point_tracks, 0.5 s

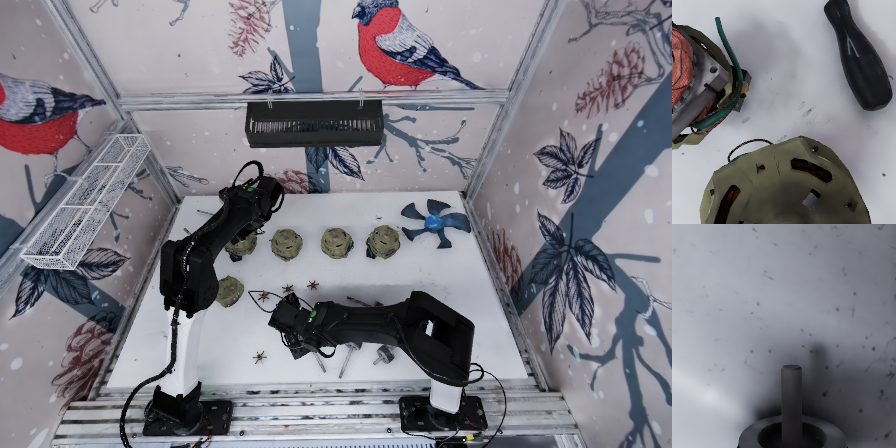R -79 308 833, -18 40 90, 85 -39 34, 64. L -299 11 959, -56 23 80, 60 -55 58, 91. Camera 880, -1 -64 -77
0: (311.4, 334.9, 0.725)
1: (292.6, 346.5, 0.818)
2: (320.3, 330.2, 0.847)
10: (252.9, 218.0, 0.863)
11: (253.2, 217.8, 0.991)
12: (225.1, 237.9, 0.927)

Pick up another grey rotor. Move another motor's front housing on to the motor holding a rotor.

0: (311.2, 337.0, 0.741)
1: (294.2, 348.9, 0.835)
2: (321.1, 332.2, 0.863)
10: (253.5, 221.1, 0.881)
11: (252.6, 220.4, 1.008)
12: (225.4, 241.0, 0.941)
